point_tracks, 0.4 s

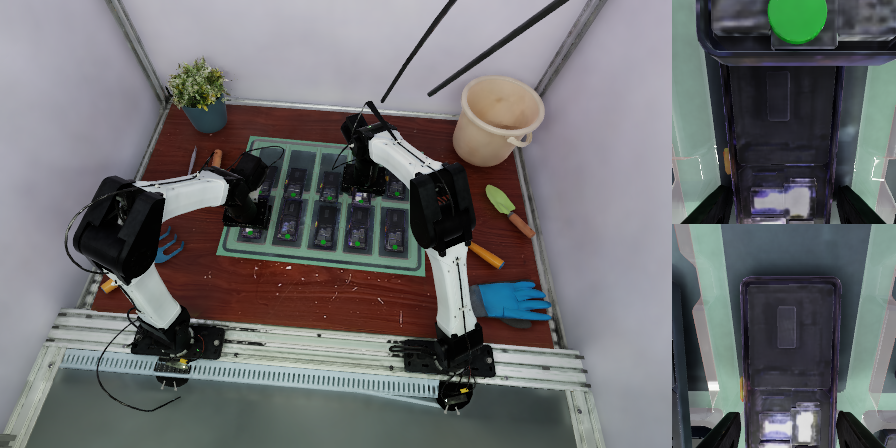R 71 -86 998, -1 40 92, 99 11 -3, 59. L -221 -3 970, 1 32 95, 99 10 -4, 64. Camera 872, 2 -48 -88
0: (365.7, 169.0, 0.888)
1: (347.6, 191.1, 0.999)
2: (376.2, 194.0, 0.997)
10: (241.6, 206.8, 0.856)
11: (268.6, 224.6, 0.968)
12: (237.7, 221.5, 0.971)

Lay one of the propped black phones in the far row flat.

0: (365.7, 169.0, 0.888)
1: (349.5, 191.3, 0.999)
2: (374.4, 193.8, 0.997)
10: (241.6, 206.7, 0.856)
11: (268.1, 224.4, 0.968)
12: (237.6, 221.4, 0.971)
